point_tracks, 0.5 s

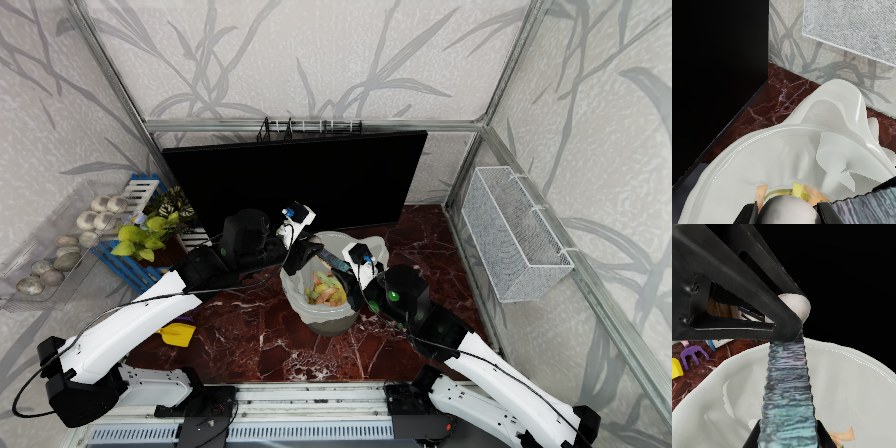R 9 104 638, -72 -36 60, 68 -56 48, 23. L -51 45 648, 75 -13 65, 59 59 -55, 33. Camera 894, 0 -65 -76
0: (382.3, 296.0, 0.566)
1: (333.4, 275.1, 0.627)
2: (345.9, 263.3, 0.648)
10: (267.5, 253.5, 0.570)
11: (320.3, 250.3, 0.634)
12: (308.1, 236.2, 0.663)

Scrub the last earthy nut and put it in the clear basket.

0: (382.3, 296.9, 0.566)
1: (336.9, 272.5, 0.633)
2: (342.7, 267.0, 0.642)
10: (286.4, 270.3, 0.554)
11: (333.4, 263.0, 0.630)
12: (328.4, 257.1, 0.641)
